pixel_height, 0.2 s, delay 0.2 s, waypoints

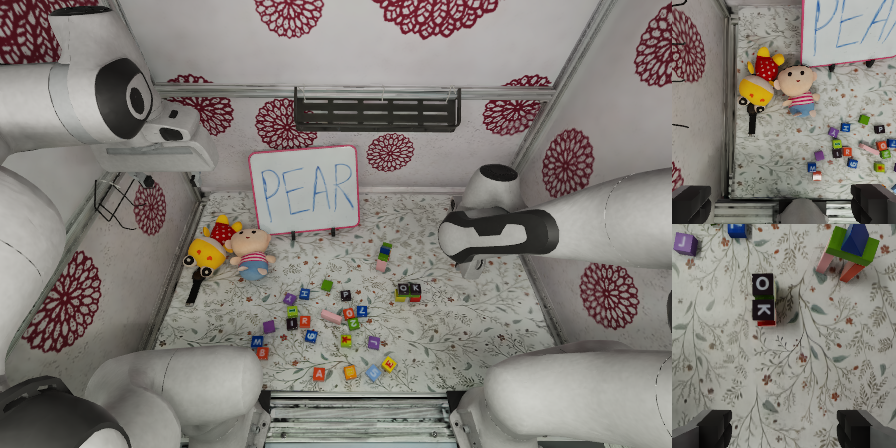R 319 694 471, 1 100 -1, 3 1 100, 58. L -314 422 454, 0 100 0, 100 0 2, 78. Camera 888, 0 77 64, 100 0 0

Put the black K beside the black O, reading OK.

R457254195500500500501 L171181466500501500500
